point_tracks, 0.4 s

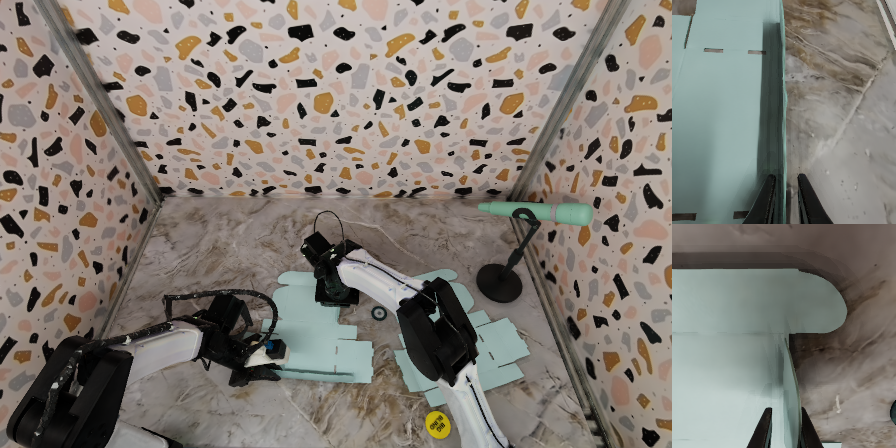R 5 199 916, 1 52 85, 100 6 -5, 17. L -138 336 807, 70 55 45, -9 70 -71, 14. Camera 859, -1 -65 -76
0: (337.6, 283.9, 0.814)
1: (330.7, 301.3, 0.917)
2: (345.2, 302.4, 0.915)
10: (230.5, 352.6, 0.752)
11: (273.4, 380.7, 0.795)
12: (276.6, 365.5, 0.819)

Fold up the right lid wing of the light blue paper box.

0: (336.1, 290.0, 0.802)
1: (334.0, 302.1, 0.911)
2: (341.8, 302.6, 0.909)
10: (231.5, 345.6, 0.771)
11: (272.1, 381.8, 0.799)
12: (279.1, 348.9, 0.852)
